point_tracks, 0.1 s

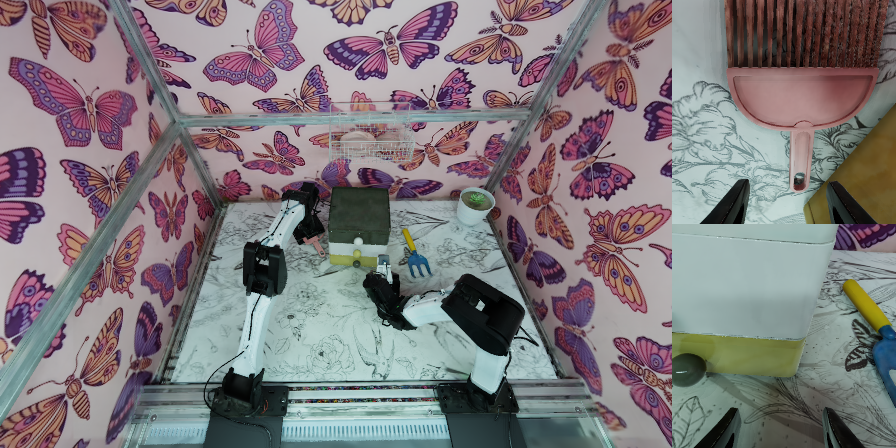R 153 170 949, 5 -39 92, 100 -3 -7, 57. L -94 55 1032, 9 51 85, 87 -45 19, 51. Camera 898, -2 -63 -78
0: (384.5, 295.6, 0.838)
1: (369.4, 273.8, 0.951)
2: (392.0, 273.4, 0.946)
10: (304.9, 221.8, 0.929)
11: (319.2, 234.2, 1.038)
12: (302.2, 243.1, 1.025)

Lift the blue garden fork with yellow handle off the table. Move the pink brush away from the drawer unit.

0: (398.8, 292.4, 0.825)
1: (380.1, 275.4, 0.942)
2: (402.6, 273.5, 0.940)
10: (304.9, 221.8, 0.929)
11: (319.1, 234.2, 1.038)
12: (302.3, 243.0, 1.025)
